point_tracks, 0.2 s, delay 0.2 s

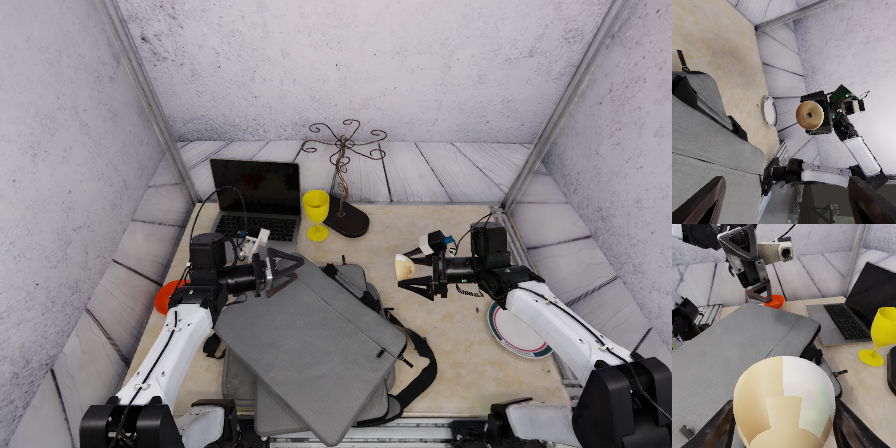R 154 105 737, -96 5 29, 17 -72 67, 64. L -92 101 724, 93 -10 35, 26 -48 -83, 84. Camera 876, 1 -66 -75
0: (461.7, 270.3, 0.703)
1: (404.2, 286.7, 0.709)
2: (405.1, 256.1, 0.765)
10: (237.8, 278.8, 0.682)
11: (298.1, 260.7, 0.681)
12: (290.6, 278.1, 0.768)

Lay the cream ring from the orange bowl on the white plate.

0: (491.6, 275.2, 0.681)
1: (432.7, 292.8, 0.716)
2: (434.7, 267.3, 0.765)
10: (215.8, 289.5, 0.654)
11: (279.2, 267.5, 0.676)
12: (264.1, 276.2, 0.762)
